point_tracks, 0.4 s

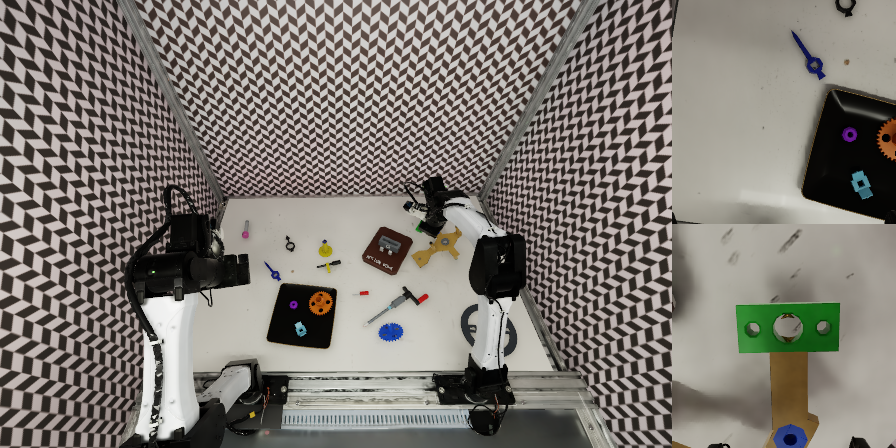R 348 11 990, 22 31 93, 57 -81 14, 52. L -261 117 650, -5 19 98, 99 -14 7, 92. Camera 881, -2 -63 -78
0: (436.5, 215.8, 0.879)
1: (427.1, 235.2, 0.985)
2: (437.6, 219.0, 0.995)
10: (204.5, 272.7, 0.533)
11: (249.8, 269.8, 0.654)
12: (201.9, 276.8, 0.646)

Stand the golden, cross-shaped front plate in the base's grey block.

0: (435.2, 214.9, 0.884)
1: (426.2, 233.8, 0.991)
2: (436.5, 217.7, 1.000)
10: (204.5, 272.7, 0.533)
11: (249.8, 269.7, 0.654)
12: (201.9, 276.8, 0.646)
